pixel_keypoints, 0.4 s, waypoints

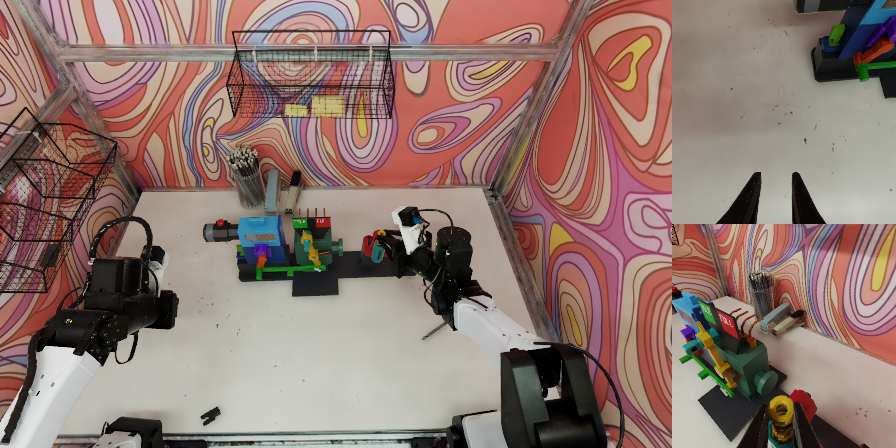R 110 29 852, -62 -43 65, 77 -48 43, 17. L -342 159 781, 4 4 100, 100 6 -4, 22. Camera 880, 0 -64 -77

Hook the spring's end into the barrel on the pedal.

R590563510545528513552520506 L300633500344617500322615500
